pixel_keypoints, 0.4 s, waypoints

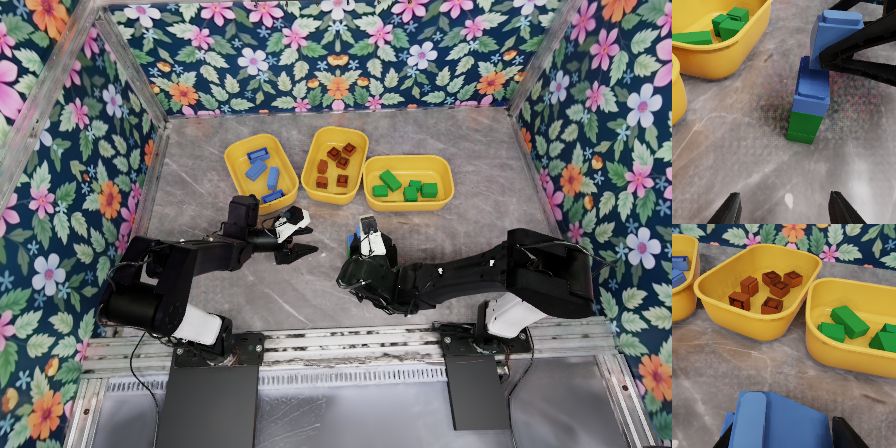R 74 29 873, -13 -63 76, 98 -19 1, 49. L -64 40 902, 88 1 47, 26 82 -52, 50. Camera 896, -1 -48 -88

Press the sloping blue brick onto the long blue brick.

R539566512525511508535510508 L430524507481549491477507492
